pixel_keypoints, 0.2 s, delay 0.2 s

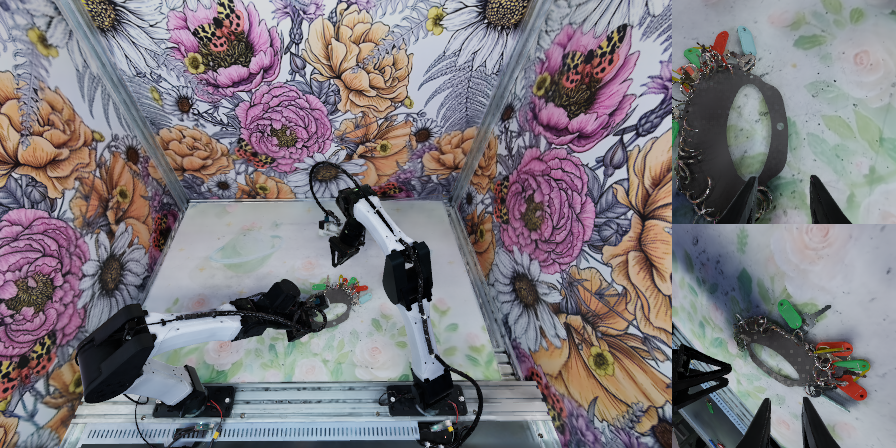R 6 118 884, -34 80 50, 67 -18 72, 21. L -60 284 832, 64 32 69, 27 75 -60, 35. Camera 885, 0 -65 -76

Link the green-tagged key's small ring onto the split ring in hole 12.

R516513511497562505508556512 L450634490487653484481621490
